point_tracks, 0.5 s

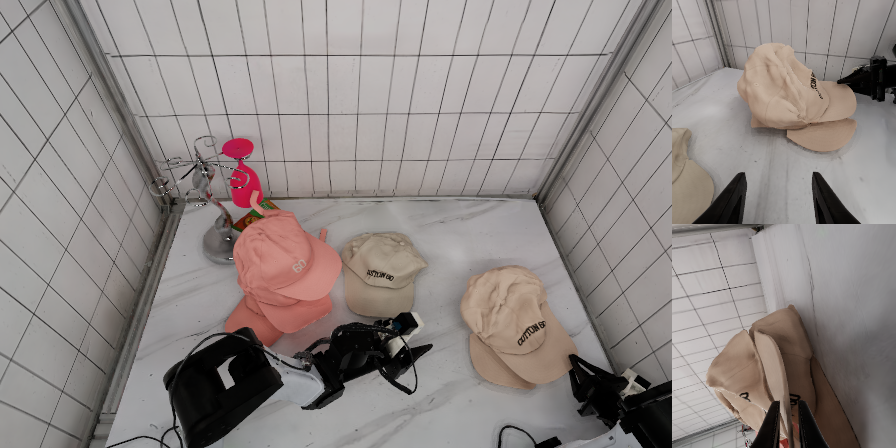R 512 299 850, -21 -54 81, -8 84 54, 12. L 171 232 808, 89 -18 42, 41 71 -58, 45. Camera 903, 0 -64 -77
0: (617.6, 415.1, 0.752)
1: (576.8, 357.9, 0.841)
2: (570.7, 367.7, 0.858)
10: (369.5, 355.9, 0.758)
11: (428.2, 351.5, 0.789)
12: (411.4, 323.8, 0.827)

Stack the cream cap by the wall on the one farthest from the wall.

0: (614.4, 416.7, 0.755)
1: (573.3, 362.6, 0.852)
2: (568.1, 372.9, 0.866)
10: (369.5, 355.8, 0.758)
11: (428.3, 351.5, 0.789)
12: (411.3, 323.6, 0.827)
